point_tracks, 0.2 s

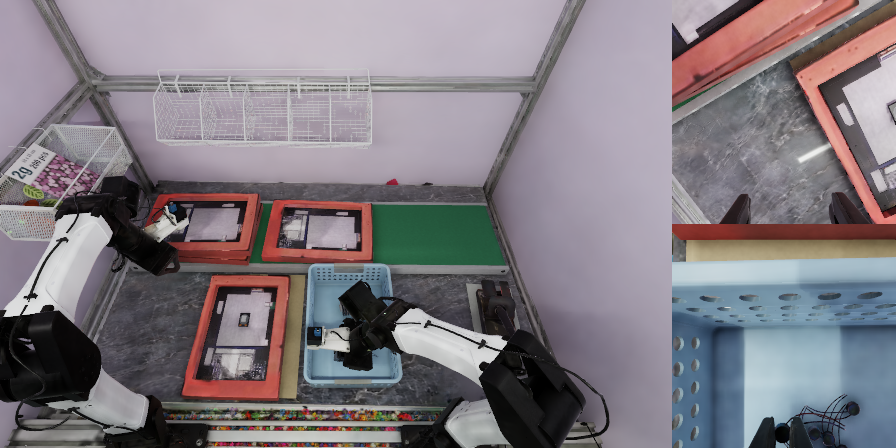R 6 301 812, -48 56 68, 0 -77 64, 7. L -387 88 809, 12 45 89, 87 39 -32, 47. Camera 873, 1 -63 -78
0: (367.0, 337.4, 0.731)
1: (338.8, 361.2, 0.803)
2: (338.8, 349.3, 0.821)
10: (133.3, 241.5, 0.702)
11: (177.1, 269.1, 0.798)
12: (156.1, 256.6, 0.819)

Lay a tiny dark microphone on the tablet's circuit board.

0: (366.5, 334.7, 0.727)
1: (336.5, 357.1, 0.800)
2: (336.5, 347.1, 0.814)
10: (133.2, 241.6, 0.702)
11: (177.2, 269.2, 0.798)
12: (156.0, 256.5, 0.819)
